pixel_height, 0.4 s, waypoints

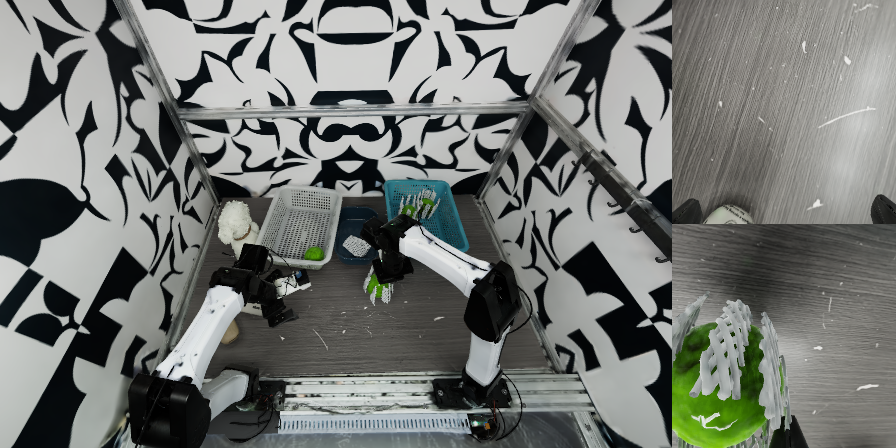R 166 773 409, 13 99 3, 97 -14 20, 2. L -134 763 334, 47 87 17, 34 0 -94, 90. Camera 907, 0 78 63, 100 0 0

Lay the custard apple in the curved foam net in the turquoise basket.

R425231236527470501498 L290302144500500500501
